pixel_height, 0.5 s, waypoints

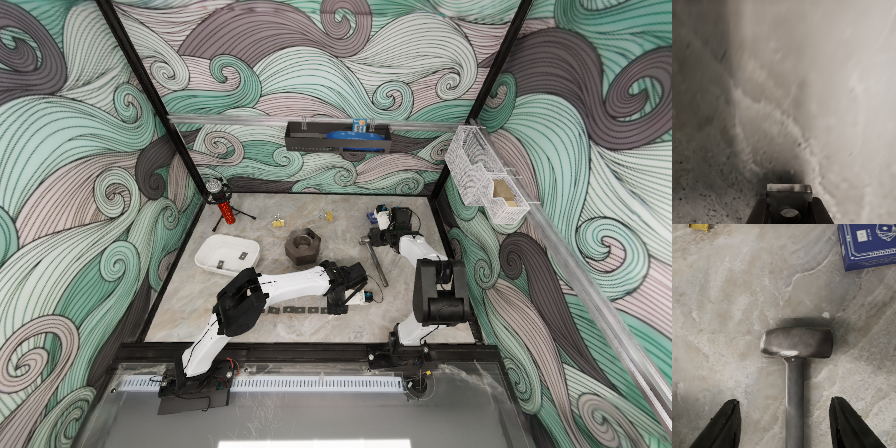R 177 760 570, -27 73 62, 95 13 27, 45. L 37 853 323, 12 99 4, 3 4 -100, 20. Camera 882, 2 77 63, 100 -3 0

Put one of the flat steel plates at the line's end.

R376235122500500500501 L341308022497503502489
